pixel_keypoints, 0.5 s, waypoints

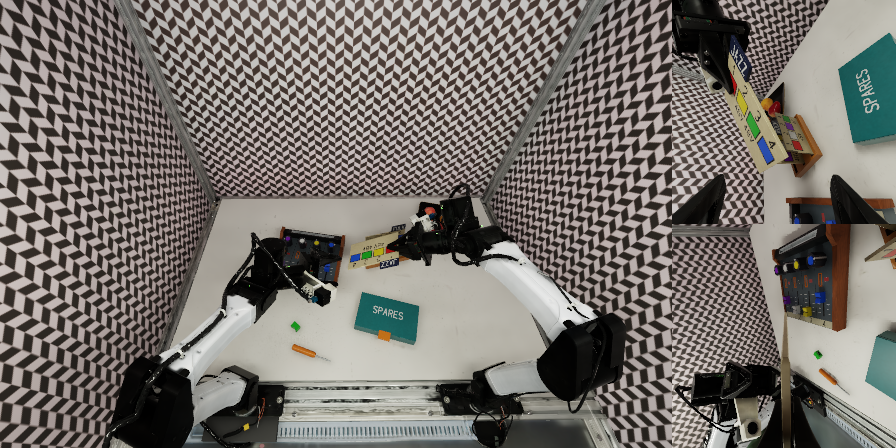R 150 62 758, -83 16 54, 48 70 53, 4. L -4 124 748, 91 -4 42, -11 94 33, 73. Camera 879, 0 -64 -77

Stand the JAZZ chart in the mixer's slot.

R565553559533594531537600514 L486579389506628417532583442
